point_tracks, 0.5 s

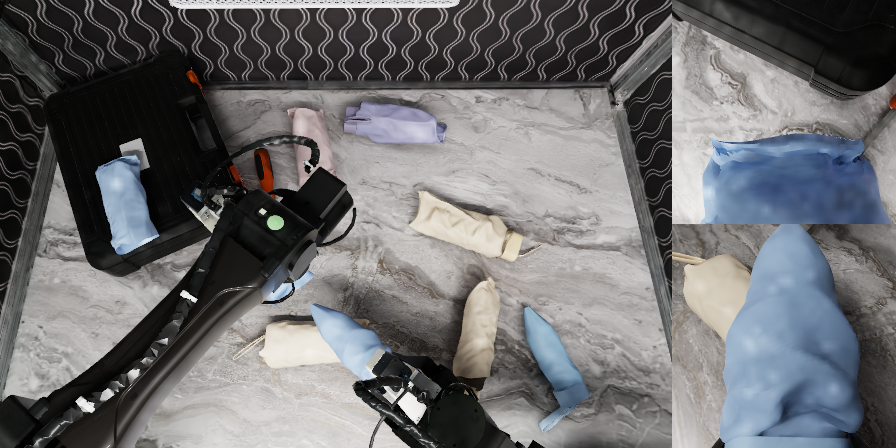R 73 213 606, -56 -25 79, 65 -73 23, 52. L -131 34 623, -42 0 91, 60 -75 28, 55. Camera 754, 0 -32 -95
0: (454.0, 428.2, 0.512)
1: (371.6, 395.8, 0.598)
2: (403.2, 354.8, 0.615)
10: (267.9, 252.0, 0.514)
11: (262.1, 227.7, 0.634)
12: (227.8, 267.5, 0.613)

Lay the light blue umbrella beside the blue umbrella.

0: (458.2, 432.3, 0.501)
1: (381.2, 385.4, 0.589)
2: (395.3, 367.0, 0.596)
10: (259.0, 247.8, 0.505)
11: (244.9, 231.5, 0.618)
12: (228.4, 250.2, 0.608)
